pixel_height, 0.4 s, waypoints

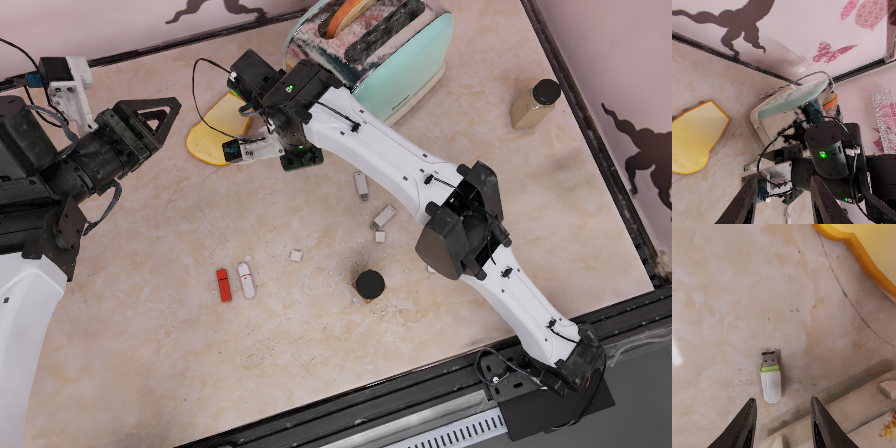R -58 705 297, -6 98 16, -24 -17 96, 40. L -217 519 266, 52 40 76, 62 -78 -1, 37. Camera 750, 1 97 22, 100 -1 0

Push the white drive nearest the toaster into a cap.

R296146043503501500501 L164114231500500500501
